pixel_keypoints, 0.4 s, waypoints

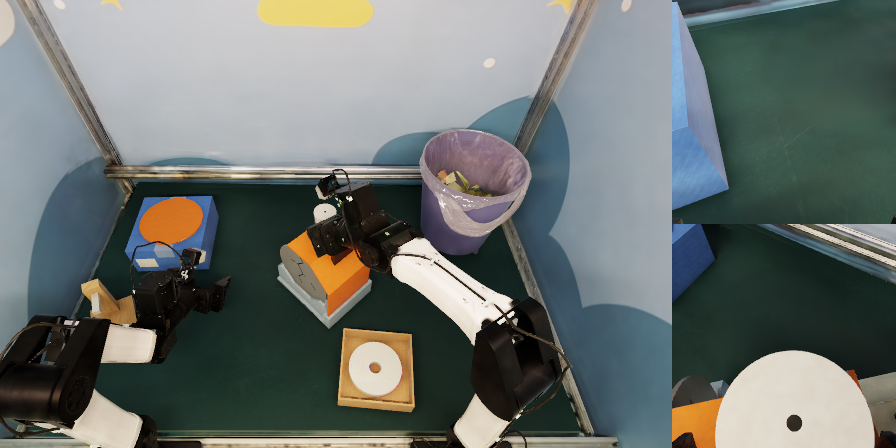R -17 5 851, -45 -12 89, 84 -41 37, 84. L -307 124 938, 26 -41 87, 95 26 -16, 93. Camera 882, 2 -64 -76

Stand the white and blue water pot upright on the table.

R517509509471508509509482505
